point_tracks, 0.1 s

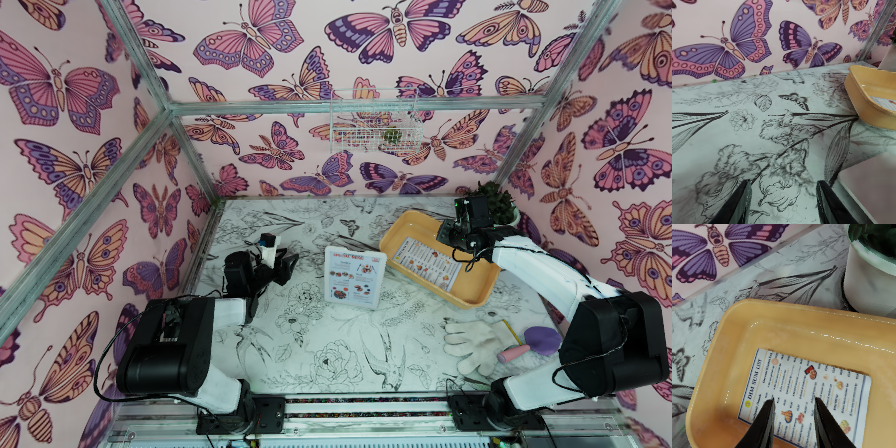R 339 31 795, 8 -2 100, 92 38 -6, 28. L -140 94 802, 55 -43 71, 83 29 -47, 49. Camera 799, -1 -63 -77
0: (464.3, 237.1, 0.675)
1: (440.5, 231.3, 0.796)
2: (455.6, 237.4, 0.793)
10: (260.4, 277.4, 0.717)
11: (298.9, 258.7, 0.786)
12: (281.9, 250.8, 0.818)

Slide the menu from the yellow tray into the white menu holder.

0: (457.4, 231.0, 0.689)
1: (432.1, 234.1, 0.809)
2: (446.5, 241.5, 0.805)
10: (262.2, 274.5, 0.714)
11: (305.4, 261.3, 0.761)
12: (292.2, 250.6, 0.804)
